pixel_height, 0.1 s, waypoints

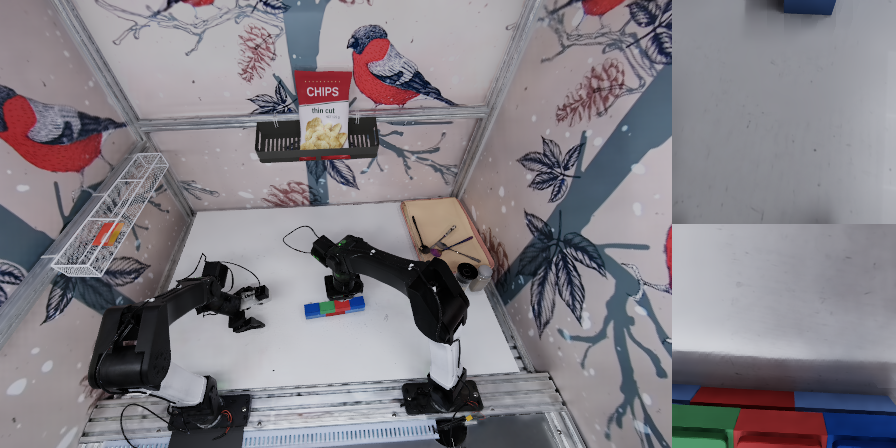R 8 787 391, -2 100 1, 99 2 16, 0. L -248 827 358, 62 78 10, 19 -2 -98, 71. Camera 871, -1 75 66, 100 2 0

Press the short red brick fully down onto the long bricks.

R342301062499497498500 L261317041502504494501
